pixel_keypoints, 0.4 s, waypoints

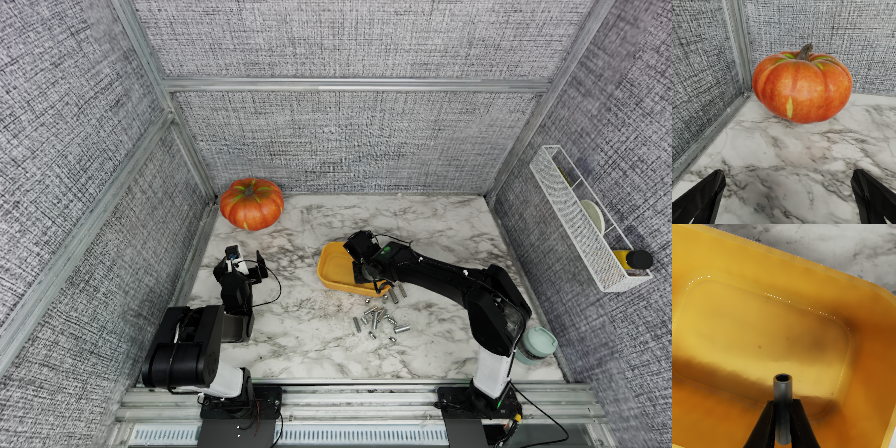R 98 149 895, -3 23 97, 99 -11 6, 11. L -287 102 879, -23 -63 74, 97 -18 15, 92. Camera 872, 0 -63 -78

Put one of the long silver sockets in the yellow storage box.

R536561564525562557531561558 L406596500
